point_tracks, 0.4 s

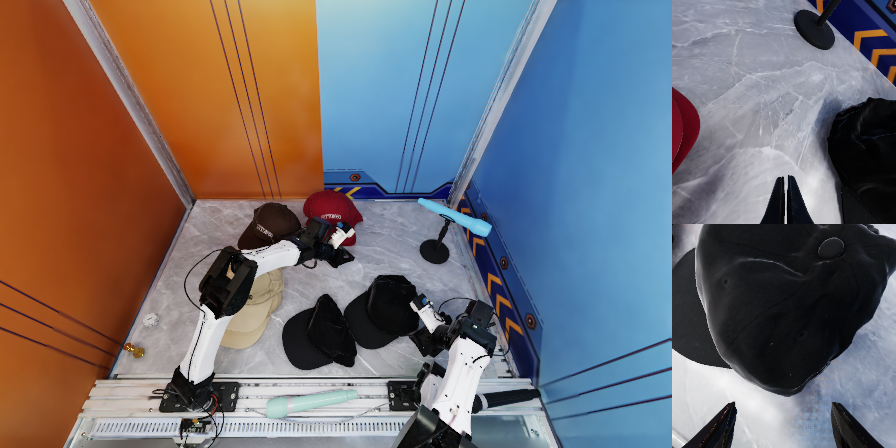R 248 307 806, -31 18 93, 83 -43 36, 66. L 51 119 978, 80 26 55, 47 32 -83, 4. Camera 891, 0 -65 -76
0: (450.0, 338.3, 0.694)
1: (410.4, 338.4, 0.791)
2: (431.9, 321.6, 0.822)
10: (322.3, 250.9, 0.912)
11: (352.2, 259.3, 0.968)
12: (348.7, 256.5, 0.988)

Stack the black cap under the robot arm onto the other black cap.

0: (449.9, 337.3, 0.697)
1: (409.8, 336.9, 0.793)
2: (431.1, 320.0, 0.824)
10: (323.4, 251.6, 0.915)
11: (353.3, 260.0, 0.969)
12: (350.0, 257.2, 0.989)
